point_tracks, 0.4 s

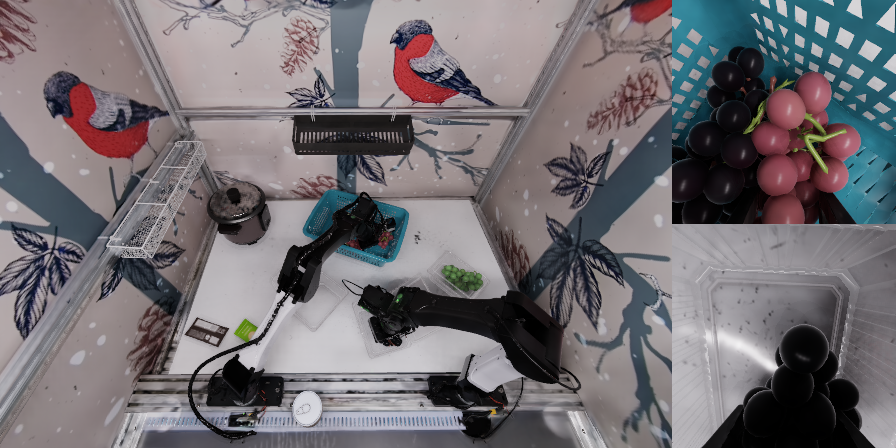R 148 325 830, -2 54 84, 95 -24 18, 52. L 145 59 1056, 47 28 84, 25 87 -43, 35. Camera 880, 0 -64 -77
0: (392.3, 321.0, 0.729)
1: (373.7, 334.1, 0.824)
2: (395.3, 326.8, 0.836)
10: (361.4, 231.1, 0.956)
11: (375.6, 245.6, 1.045)
12: (371.2, 233.0, 1.068)

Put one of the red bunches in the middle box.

0: (392.3, 321.0, 0.729)
1: (373.6, 334.1, 0.824)
2: (395.5, 326.7, 0.837)
10: (361.0, 232.3, 0.958)
11: (374.5, 246.7, 1.047)
12: (370.7, 235.6, 1.069)
